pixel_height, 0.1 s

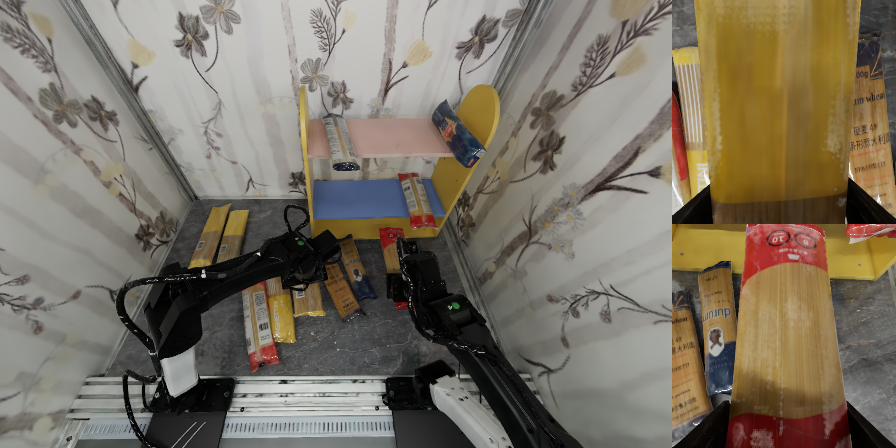R 197 627 316, 0 74 68, 100 -5 6, 73. L -92 686 348, -9 96 28, 97 2 25, 84. Camera 800, 1 77 64, 100 -1 0

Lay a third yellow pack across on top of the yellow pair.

R403264216522501506460 L304278111501500500493
